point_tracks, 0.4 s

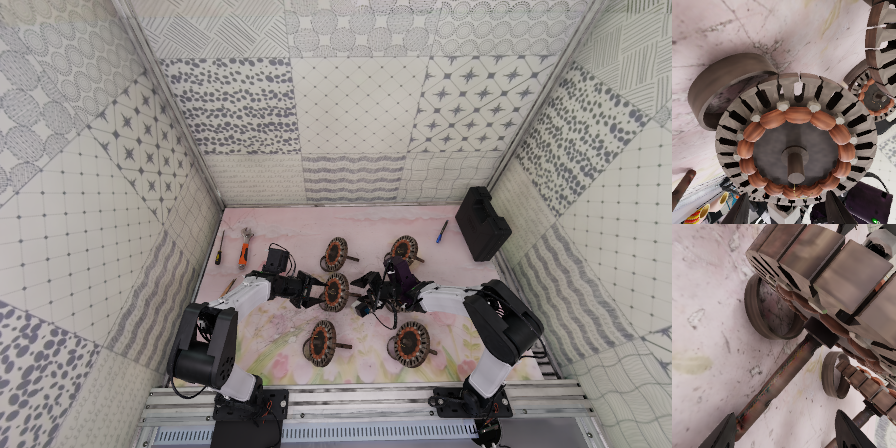R 74 225 916, -76 18 63, -38 -90 -21, 59. L -45 219 867, 81 27 52, 29 -96 5, 49. Camera 906, 0 -63 -77
0: (389.2, 289.9, 0.841)
1: (362.1, 300.5, 0.924)
2: (353.6, 280.7, 0.908)
10: (288.2, 286.7, 0.805)
11: (325.2, 282.1, 0.869)
12: (318.9, 302.9, 0.865)

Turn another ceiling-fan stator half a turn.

0: (389.5, 291.1, 0.841)
1: (362.4, 302.8, 0.922)
2: (353.7, 282.9, 0.907)
10: (287.7, 286.6, 0.806)
11: (324.5, 281.3, 0.871)
12: (318.5, 302.2, 0.868)
